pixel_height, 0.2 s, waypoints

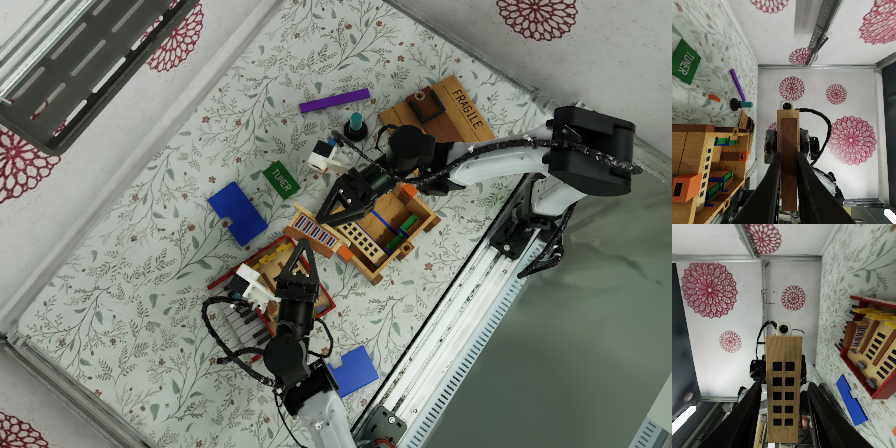R -20 757 152, -79 0 -62, 1 100 -1, 46. L -53 756 102, 12 1 99, 0 -100 1, 16. Camera 985, 0 98 19, 100 0 0

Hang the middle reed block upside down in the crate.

R324220225500499501501 L305248230500500500484
